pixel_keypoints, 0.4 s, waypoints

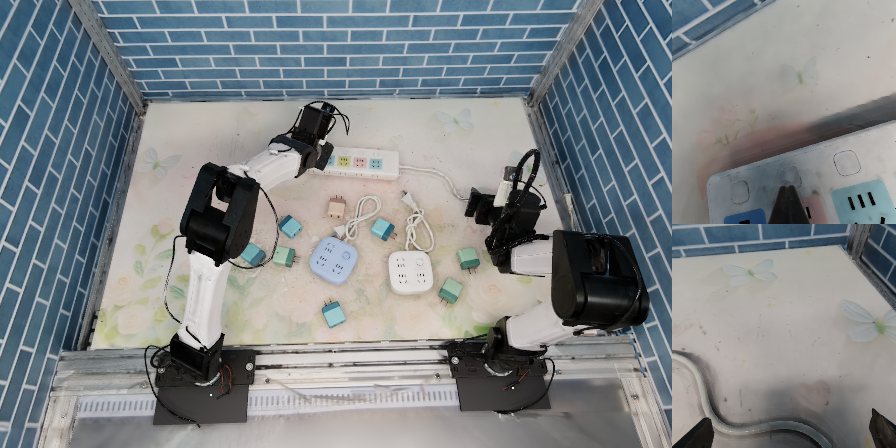R 384 -72 984, 12 -59 80, 99 10 -7, 93. L -59 -199 1050, 4 -27 96, 91 42 8, 0. Camera 901, 1 -46 -89

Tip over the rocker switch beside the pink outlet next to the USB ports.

L471392522481386519474381519
